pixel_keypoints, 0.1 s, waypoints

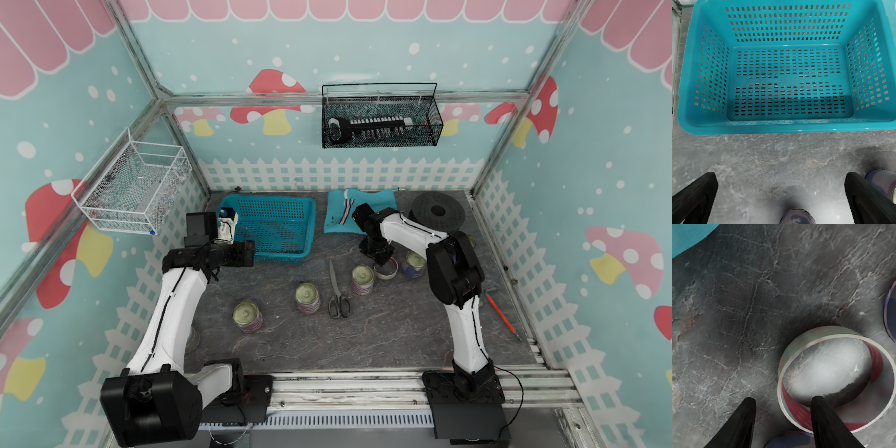R 138 118 973, 10 50 86, 77 51 -38, 37. L -280 73 794, 4 0 100, 100 7 -4, 93. Camera 881, 1 -62 -79

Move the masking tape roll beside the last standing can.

R541531522534548517545559522 L381546500422541499380537500
